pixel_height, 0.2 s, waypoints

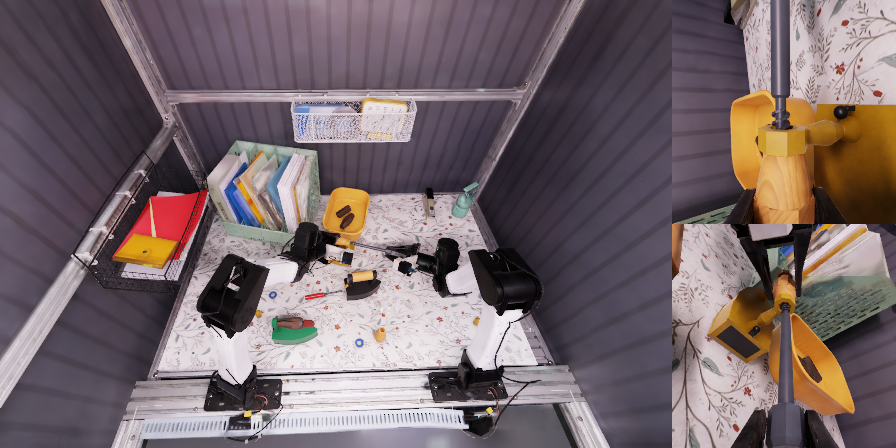R 180 781 511, -88 15 45, 17 -79 59, 21. L -2 781 559, 58 47 67, -14 87 -48, 32. Camera 883, 0 78 63, 100 0 0

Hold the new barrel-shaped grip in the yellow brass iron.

R387252101530502492488 L336241101500500500489
